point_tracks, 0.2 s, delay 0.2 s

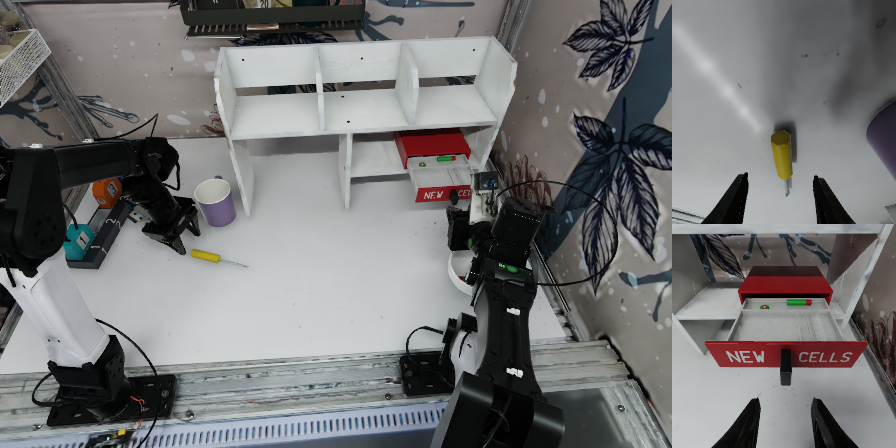R 248 -24 756, -10 -48 87, 99 -8 7, 37. L -324 39 832, 22 65 73, 34 -75 57, 45. Camera 712, -1 -65 -76
0: (487.2, 243.5, 0.652)
1: (446.2, 213.1, 0.754)
2: (473.9, 210.8, 0.758)
10: (158.5, 204.2, 0.745)
11: (197.2, 230.4, 0.851)
12: (180.6, 253.5, 0.814)

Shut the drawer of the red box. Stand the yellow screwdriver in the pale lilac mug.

0: (487.2, 243.5, 0.652)
1: (446.4, 213.1, 0.754)
2: (473.7, 210.8, 0.758)
10: (163.4, 203.2, 0.750)
11: (201.5, 232.3, 0.852)
12: (186.2, 254.3, 0.811)
